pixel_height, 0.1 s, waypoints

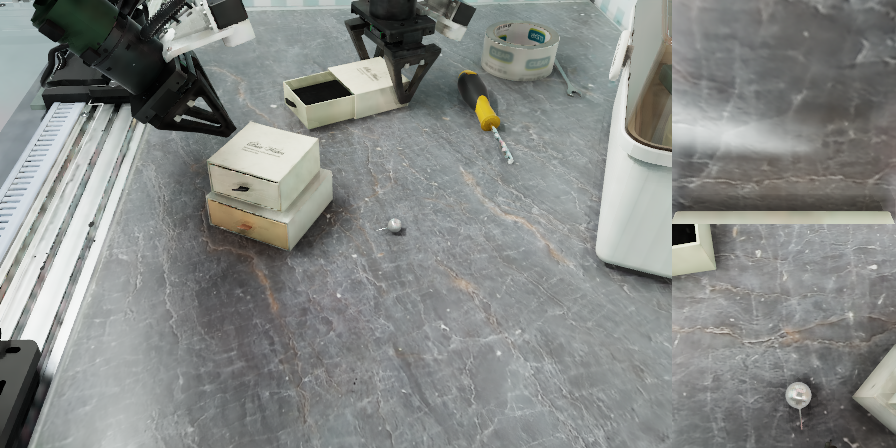R -129 331 571, 63 75 21, 29 2 -96, 23. L 65 363 729, -2 100 1, 43 1 -90, 79. Camera 388, 0 64 77, 100 1 0

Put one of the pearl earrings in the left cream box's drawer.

R212133048495500501501 L387078025500499500498
